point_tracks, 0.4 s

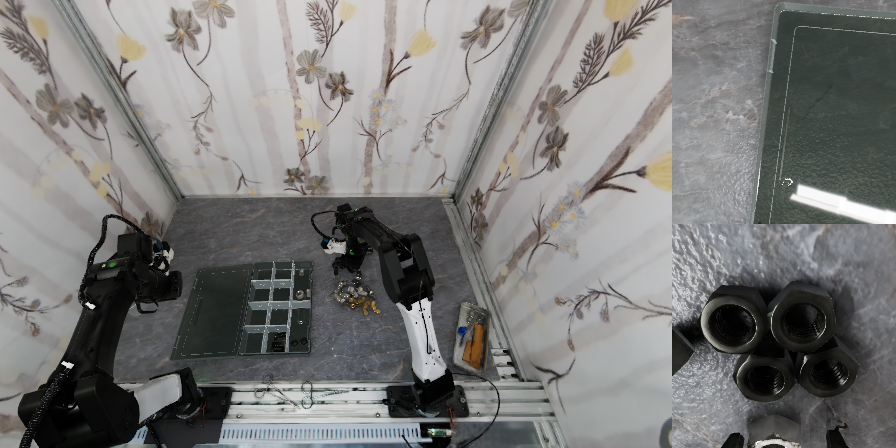R 61 141 1007, 2 64 77, 40 -71 58, 37. L -438 182 793, -5 36 93, 99 -13 10, 20. Camera 887, 0 -64 -77
0: (355.0, 244.7, 0.914)
1: (350.8, 271.7, 0.990)
2: (356.7, 258.6, 1.023)
10: (149.9, 284.1, 0.682)
11: (181.7, 290.3, 0.796)
12: (166.2, 292.6, 0.791)

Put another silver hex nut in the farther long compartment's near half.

0: (354.7, 246.7, 0.918)
1: (350.4, 274.1, 0.992)
2: (356.7, 260.9, 1.026)
10: (149.9, 284.1, 0.682)
11: (181.7, 290.4, 0.796)
12: (166.3, 292.6, 0.792)
